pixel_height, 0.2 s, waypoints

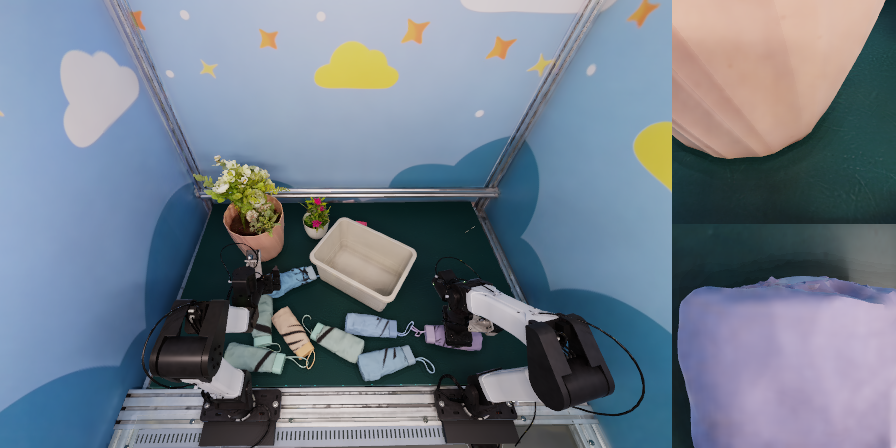R 362 868 306, 22 97 -6, -13 -3 -99, 51. L -241 822 503, -1 45 89, 100 -1 2, 93. Camera 898, 1 76 65, 100 -1 0

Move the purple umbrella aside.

R454335027504503498459
